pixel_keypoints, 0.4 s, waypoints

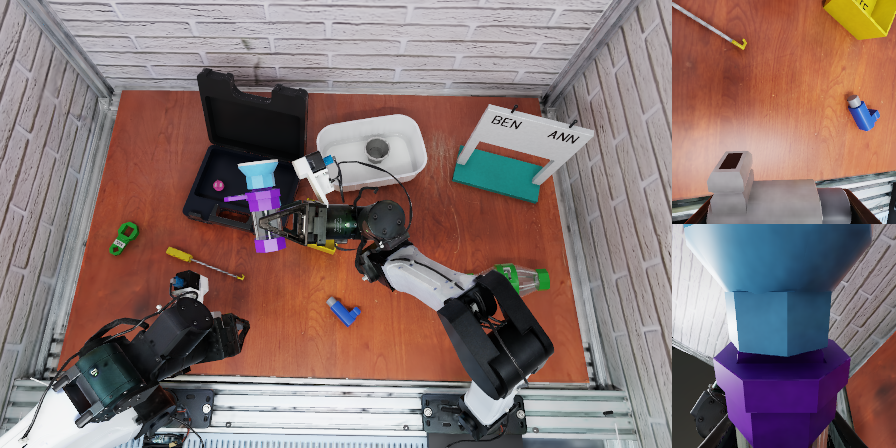R -112 -5 669, -98 -2 -21, -20 -12 97, 46. L -197 190 744, 33 -1 94, 91 -24 -33, 70. Camera 911, 1 -34 -94

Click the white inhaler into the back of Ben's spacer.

R503498501432497534431495467 L345678482419639444403637453
